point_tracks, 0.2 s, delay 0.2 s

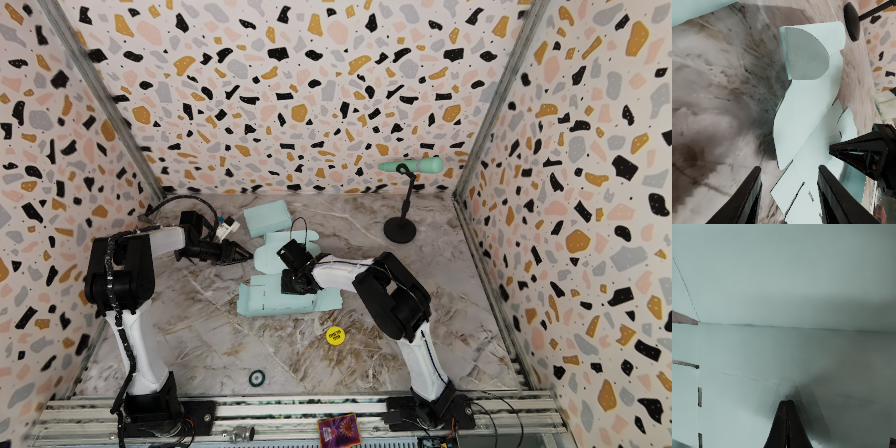R -133 192 948, -37 35 86, 93 13 34, 0. L -284 105 971, 80 24 56, 60 -24 -76, 39. Camera 858, 1 -66 -75
0: (303.4, 279.1, 0.844)
1: (289.5, 286.4, 0.944)
2: (295.9, 286.8, 0.951)
10: (206.5, 250.2, 0.904)
11: (249.4, 255.9, 0.948)
12: (242.3, 258.8, 0.993)

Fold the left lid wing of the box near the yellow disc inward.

0: (305.3, 281.3, 0.849)
1: (292.8, 289.2, 0.950)
2: (299.1, 289.7, 0.956)
10: (206.6, 250.0, 0.906)
11: (249.8, 254.8, 0.943)
12: (243.8, 258.0, 0.990)
